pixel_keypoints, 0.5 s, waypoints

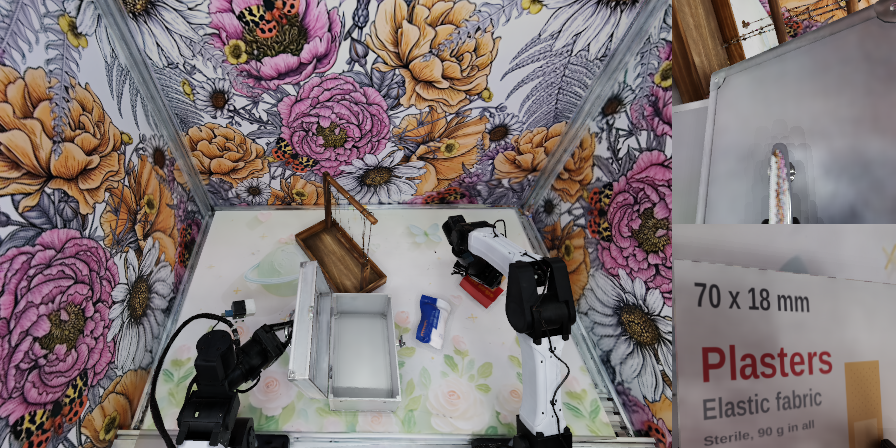R 439 156 965, 58 49 65, 55 35 -76, 83. L -96 226 717, 67 -37 64, 37 -57 -73, 8. Camera 892, -3 -64 -77

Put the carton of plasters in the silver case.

R640568489633579493661606508 L411706500458651505455656497
